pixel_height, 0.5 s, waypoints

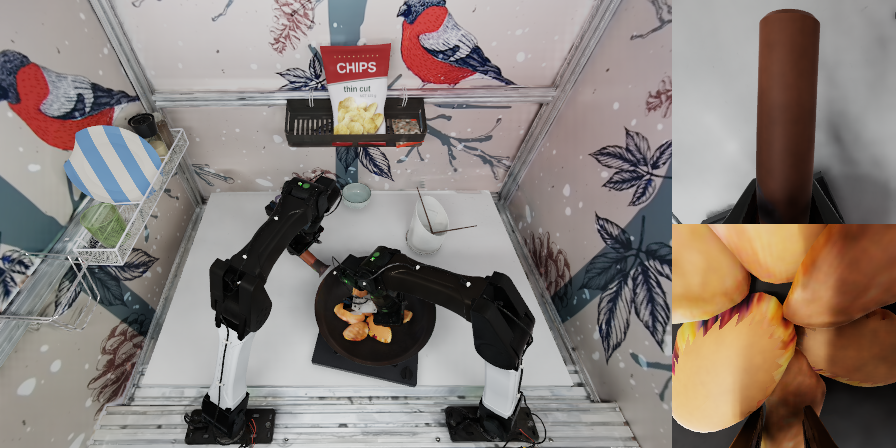R 145 791 348, 31 95 3, 16 -8 98, 26. L -115 702 509, -29 94 19, 59 2 80, 31. Camera 884, -1 77 64, 100 1 0

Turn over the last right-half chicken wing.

R395316093500500501494 L296247182500500500493
